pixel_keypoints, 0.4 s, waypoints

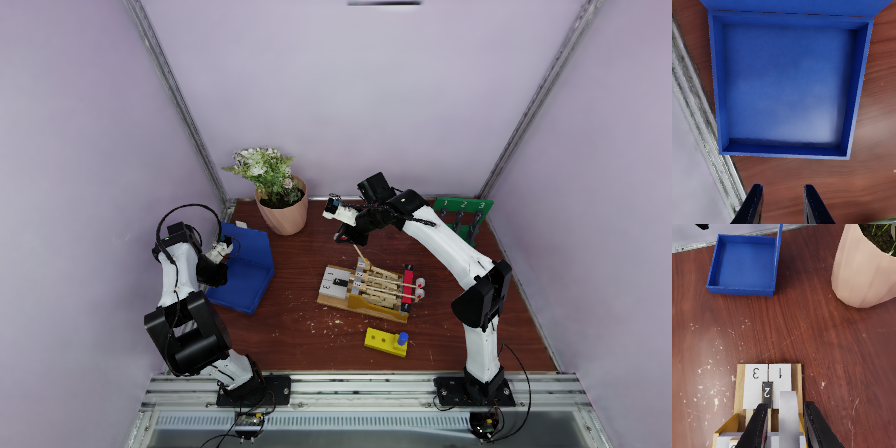R 12 34 786, -66 36 66, 23 -74 63, 23. L -360 173 829, 7 48 87, 95 22 -20, 24. Camera 884, -1 -64 -77

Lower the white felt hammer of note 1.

R535495497503523502506510492 L365563500391586500378580500
